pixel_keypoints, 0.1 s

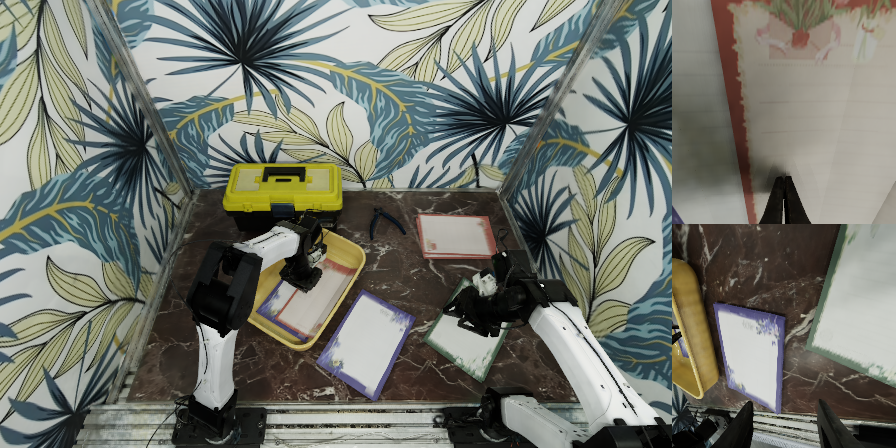R 276 217 775, -43 38 82, 77 63 12, 46. L -87 187 954, 9 67 74, 86 32 -39, 0. Camera 883, 1 -62 -78

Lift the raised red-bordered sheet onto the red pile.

R628611522581608527603639520 L466566501477606496471602497
